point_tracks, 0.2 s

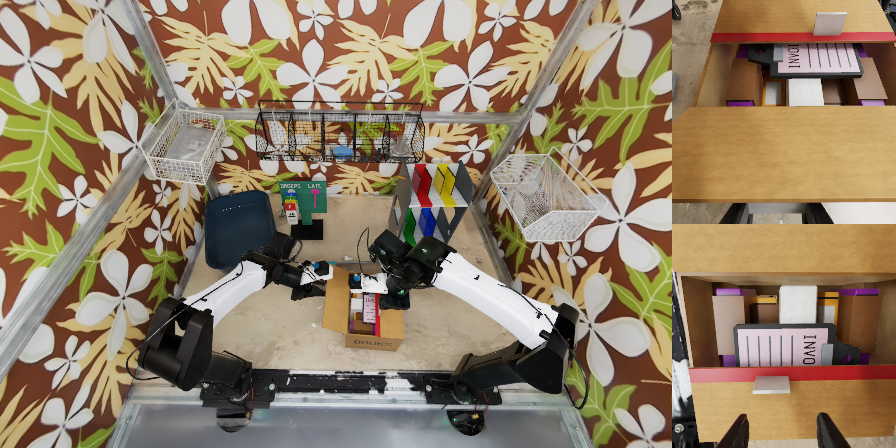R 127 200 731, -20 58 79, 8 -79 60, 40. L -33 191 803, 81 41 42, -6 78 -63, 28. Camera 880, 1 -63 -77
0: (401.2, 280.6, 0.636)
1: (384.1, 310.4, 0.713)
2: (383.6, 288.9, 0.749)
10: (288.7, 275.7, 0.753)
11: (324.1, 296.9, 0.788)
12: (325.6, 281.7, 0.819)

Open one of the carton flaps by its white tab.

0: (400.8, 281.0, 0.636)
1: (384.3, 312.0, 0.711)
2: (383.7, 290.4, 0.748)
10: (288.7, 275.7, 0.753)
11: (324.2, 296.6, 0.789)
12: (325.6, 282.0, 0.818)
